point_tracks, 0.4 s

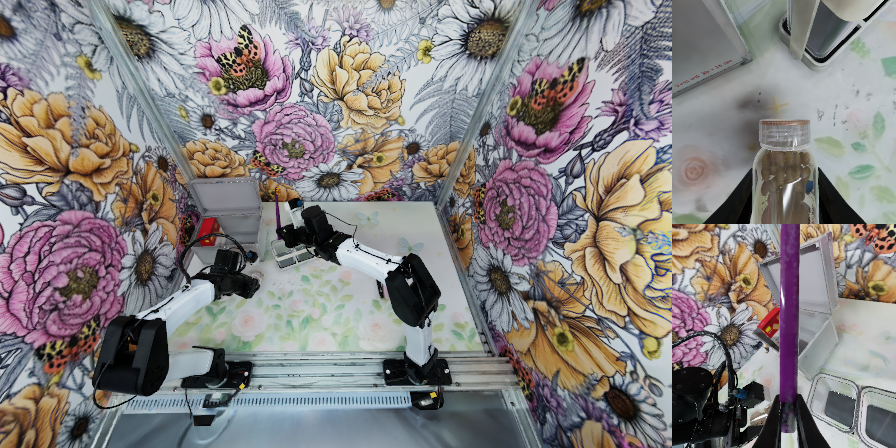R -184 24 840, -83 -11 55, 56 -20 80, 13. L -307 221 912, 18 25 95, 93 29 -25, 49. Camera 902, 0 -65 -76
0: (308.4, 236.1, 0.774)
1: (277.2, 232.4, 0.827)
2: (284.5, 230.1, 0.853)
10: (232.7, 284.1, 0.797)
11: (259.6, 288.1, 0.903)
12: (243.5, 281.5, 0.920)

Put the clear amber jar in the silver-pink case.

0: (308.4, 236.1, 0.774)
1: (278.7, 231.9, 0.832)
2: (283.1, 230.6, 0.848)
10: (221.8, 256.7, 0.740)
11: (246.3, 261.2, 0.853)
12: (239.1, 258.8, 0.859)
